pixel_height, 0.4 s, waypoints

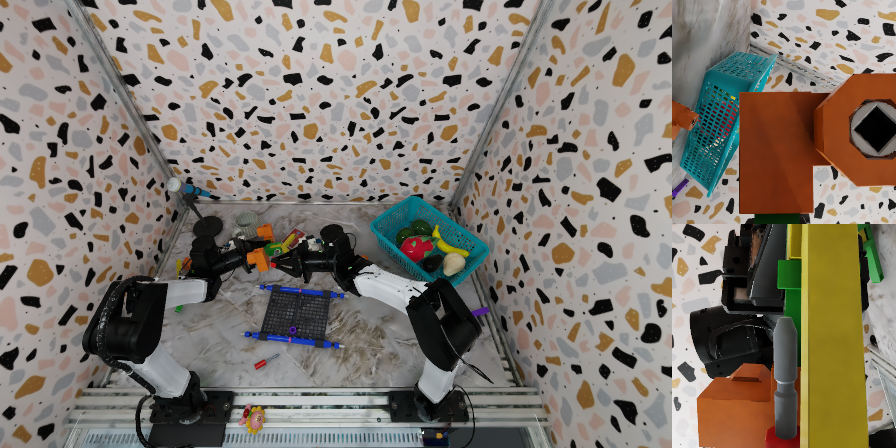R -153 655 415, -98 19 8, 15 91 -38, 14. L -204 716 517, 81 13 57, -15 -90 41, 16. Camera 889, 1 76 64, 100 -1 0

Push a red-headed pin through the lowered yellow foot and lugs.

R278267234498502498486 L267245174501500500484
